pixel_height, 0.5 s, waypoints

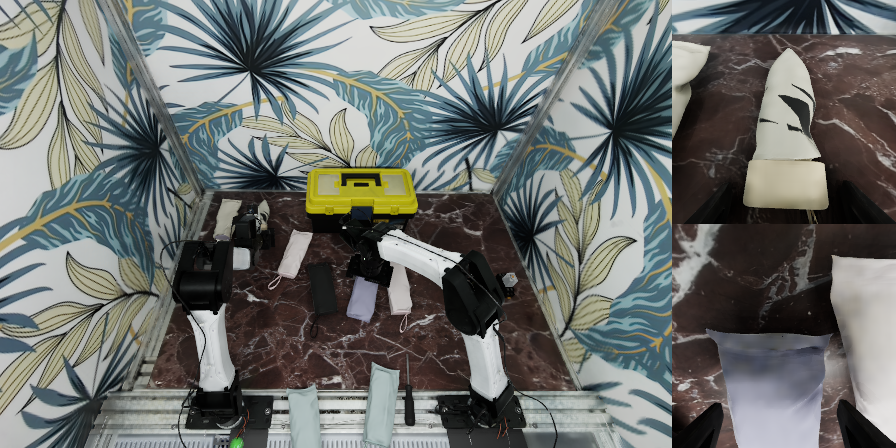R 109 832 449, 4 99 12, 96 -1 -27, 81. L -257 868 649, -3 58 82, 100 0 4, 77. Camera 881, 1 78 62, 100 -1 0

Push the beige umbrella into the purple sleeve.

R366284019497497501499 L260230016505502500501
